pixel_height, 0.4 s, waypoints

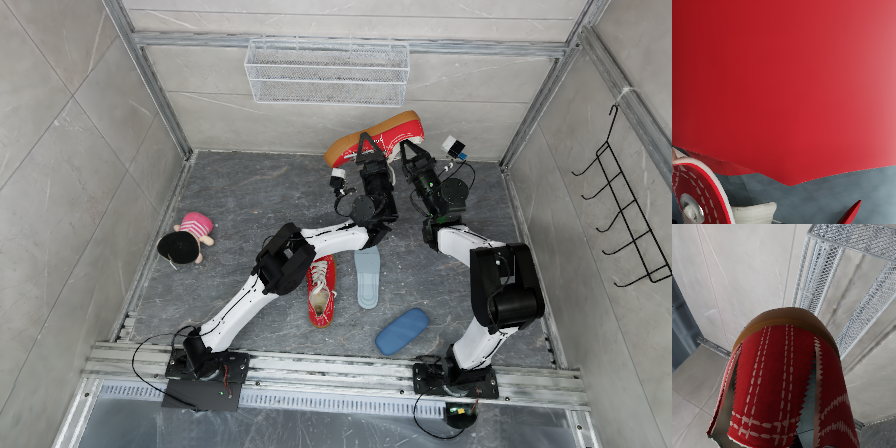R 164 595 633, -45 -36 82, 13 88 45, 0. L 78 617 652, -22 -39 89, -23 -87 -44, 86. Camera 938, 0 83 56, 100 0 0

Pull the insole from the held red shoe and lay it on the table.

R400144351509495491500 L369144321496498505459
